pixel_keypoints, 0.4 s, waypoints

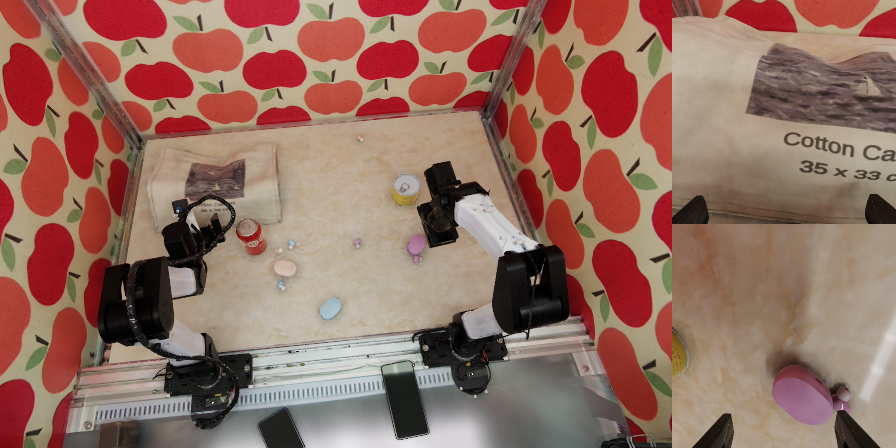R 243 18 1006, -2 28 96, 24 93 -27, 60. L -374 -7 1053, -17 -57 80, 98 -20 6, 92. Camera 977, -2 -48 -88

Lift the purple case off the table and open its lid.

R607486488583499483597534483 L357537500
